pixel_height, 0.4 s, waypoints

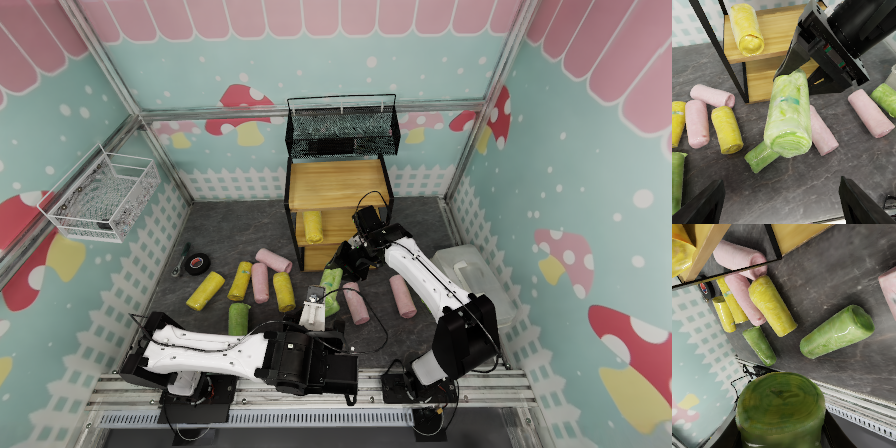R -19 690 401, -67 74 4, 69 64 -34, 40. L -53 628 250, 10 57 82, 99 4 -15, 81. Camera 893, -1 77 64, 100 2 0

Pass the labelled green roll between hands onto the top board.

R330265224507498507460 L319315265500500500501
